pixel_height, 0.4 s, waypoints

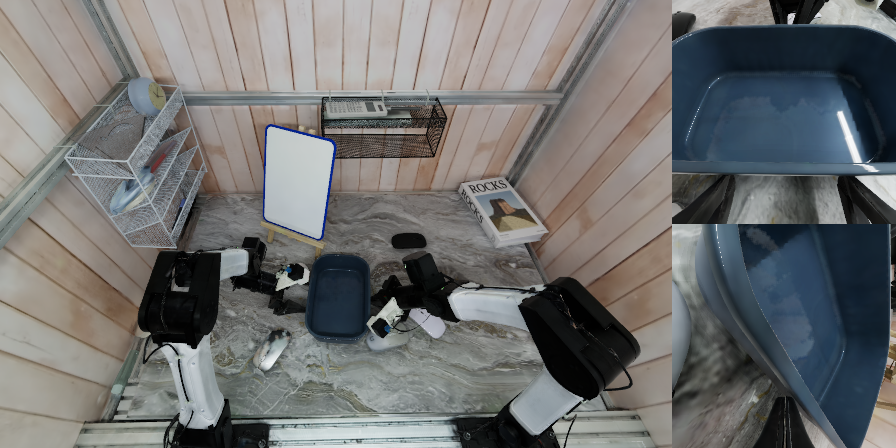R 98 756 353, -70 68 23, -53 -70 47, 0. L -82 758 369, 86 50 -6, -7 0 -100, 74. Camera 800, 0 77 63, 100 0 0

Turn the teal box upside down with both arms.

R368296070502503510500 L310294067499501492499
